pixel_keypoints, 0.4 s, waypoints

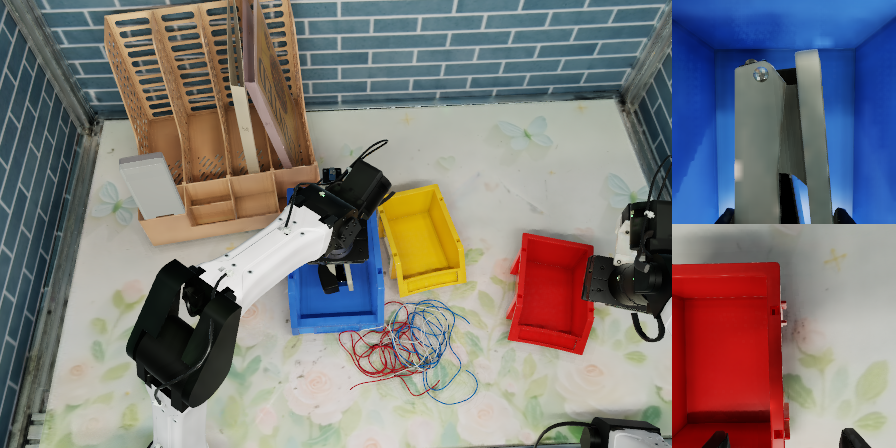R 415 95 925, 10 12 99, 97 19 -12, 51. L -3 40 1004, -1 17 98, 100 -4 2, 43. Camera 979, -1 -52 -85

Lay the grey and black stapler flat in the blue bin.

R800589500747586500791599500 L501548563505562555493562556
